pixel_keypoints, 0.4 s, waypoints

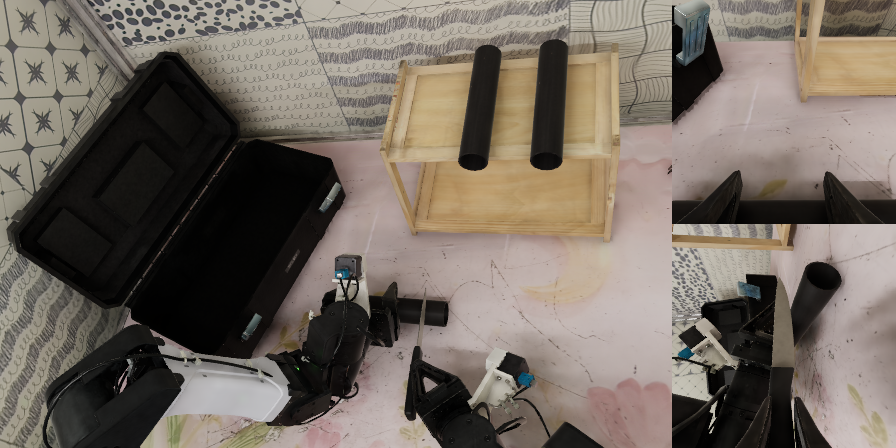R 115 201 815, -38 -51 77, 40 66 63, 18. L 58 102 935, 34 -54 77, 92 4 -38, 61. Camera 866, -30 -53 -79

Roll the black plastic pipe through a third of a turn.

R634827500583717506588727492 L514699513560629520515623517
